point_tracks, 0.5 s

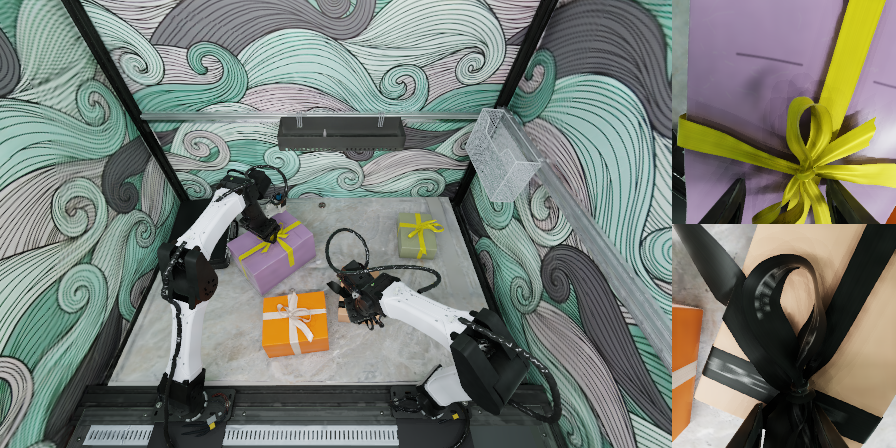R 71 252 846, -8 41 91, 95 -24 20, 36. L -227 38 933, 10 54 83, 81 44 -38, 57. Camera 882, 0 -65 -76
0: (367.6, 302.9, 0.737)
1: (351.3, 312.5, 0.840)
2: (369.0, 306.7, 0.851)
10: (253.8, 214.6, 0.833)
11: (274.9, 241.1, 0.918)
12: (257.8, 230.3, 0.948)

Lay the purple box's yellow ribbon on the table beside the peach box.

0: (378.0, 326.5, 0.692)
1: (360.0, 334.9, 0.794)
2: (375.8, 328.0, 0.806)
10: (250.1, 207.9, 0.802)
11: (272.8, 233.1, 0.894)
12: (256.5, 222.7, 0.919)
